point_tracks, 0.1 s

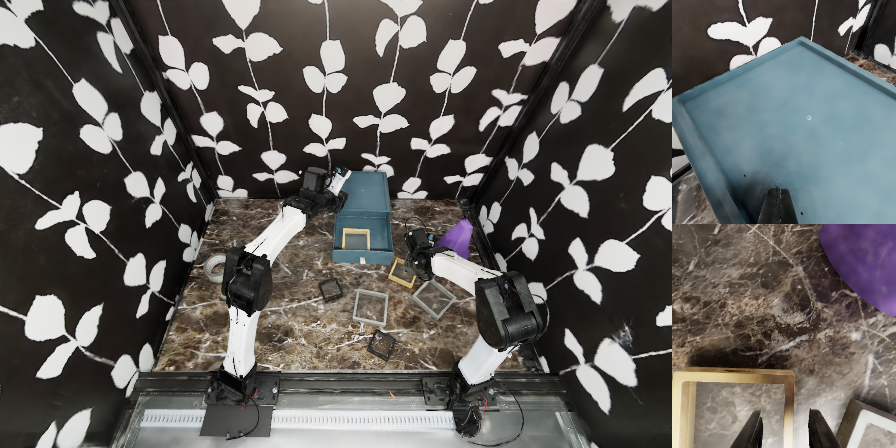R 292 158 977, 18 24 95, 90 35 -26, 30. L 28 -100 939, 59 -21 78, 74 53 -42, 0. Camera 907, 1 -62 -78
0: (421.3, 264.8, 0.863)
1: (410.6, 265.5, 0.984)
2: (424.2, 270.9, 0.971)
10: (322.2, 199.9, 0.845)
11: (346.4, 196.4, 0.934)
12: (342.0, 193.6, 0.943)

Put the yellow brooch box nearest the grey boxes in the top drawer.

0: (421.2, 266.1, 0.866)
1: (411.0, 267.1, 0.987)
2: (424.5, 272.5, 0.973)
10: (322.1, 203.9, 0.859)
11: (345.1, 202.3, 0.952)
12: (340.8, 199.6, 0.961)
